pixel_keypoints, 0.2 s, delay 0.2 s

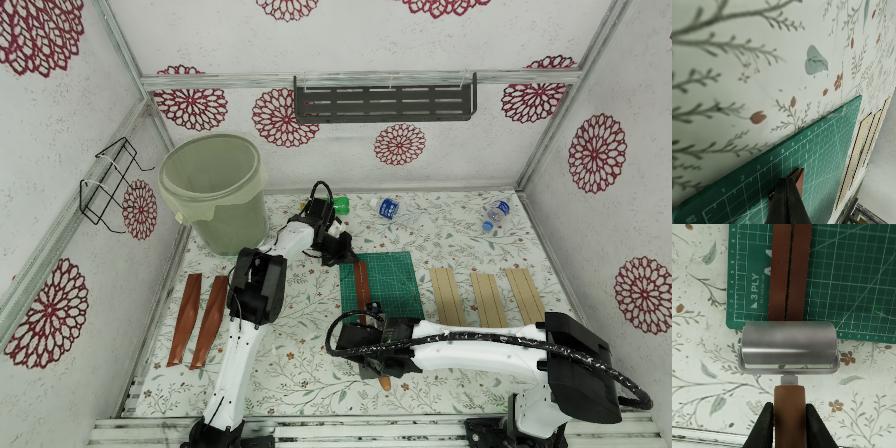R 95 308 781, -1 40 91, 99 -12 6, 23. L 56 103 1030, 71 41 57, 70 -48 -53, 0. Camera 878, -2 -64 -77

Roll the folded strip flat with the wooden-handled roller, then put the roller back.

R547699522537698524545697521
